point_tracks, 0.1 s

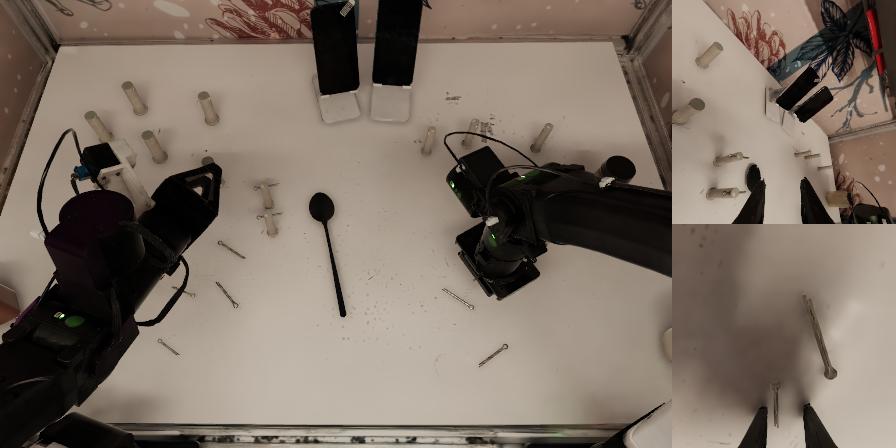R 223 79 725, 9 42 90, 48 77 -41, 26. L -159 -56 598, 32 -67 67, 58 -42 -70, 25. Camera 700, -1 -44 -90
0: (502.4, 246.6, 0.617)
1: (475.4, 264.5, 0.735)
2: (494.2, 289.8, 0.716)
10: (151.2, 246.6, 0.517)
11: (214.9, 169.7, 0.582)
12: (200.6, 187.1, 0.613)

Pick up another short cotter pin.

0: (500.7, 245.3, 0.620)
1: (478.3, 268.6, 0.734)
2: (486.3, 279.5, 0.726)
10: (151.5, 246.7, 0.517)
11: (215.3, 169.7, 0.582)
12: (200.7, 187.4, 0.613)
